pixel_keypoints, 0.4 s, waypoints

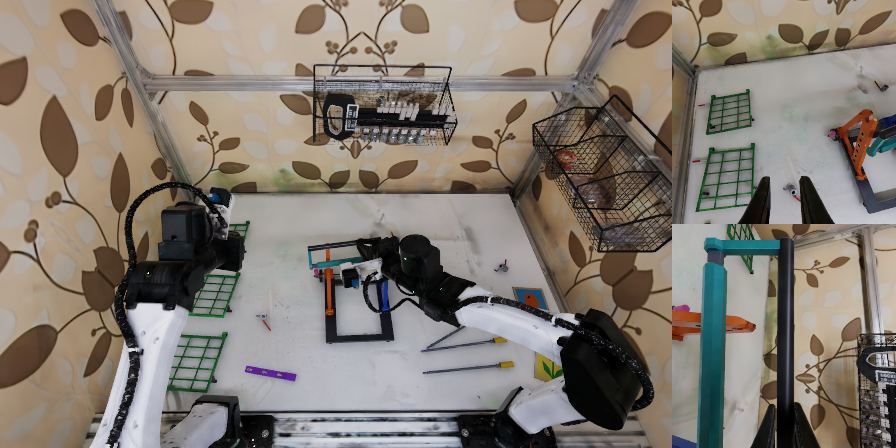R 60 50 819, -62 -38 69, -4 -86 -52, 11. L -210 34 720, 14 -18 97, 98 14 -12, 20. Camera 898, 0 -63 -77

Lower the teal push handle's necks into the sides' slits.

R571560521538510496538501496 L370547501409526500389521501
